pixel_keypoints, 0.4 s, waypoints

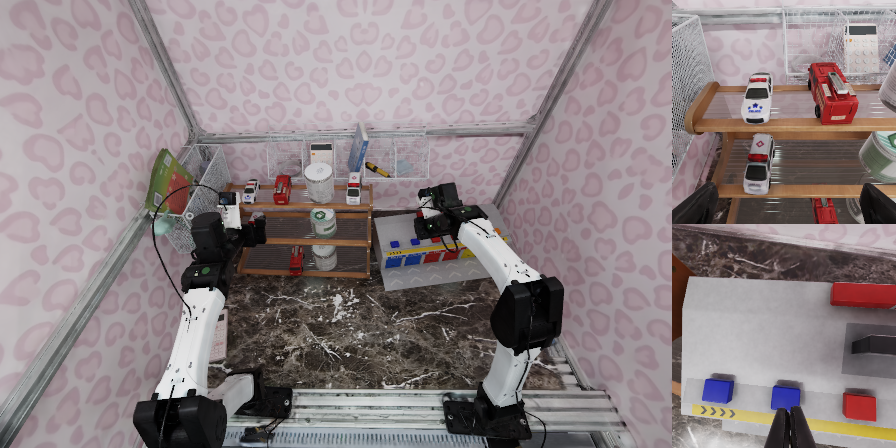R 275 17 903, -13 13 98, 98 -15 15, 0. L -247 -14 770, 8 -51 86, 100 2 -8, 89. Camera 898, -5 -67 -74

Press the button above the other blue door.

R595510539576519534582516533 L385503532425472524386470530
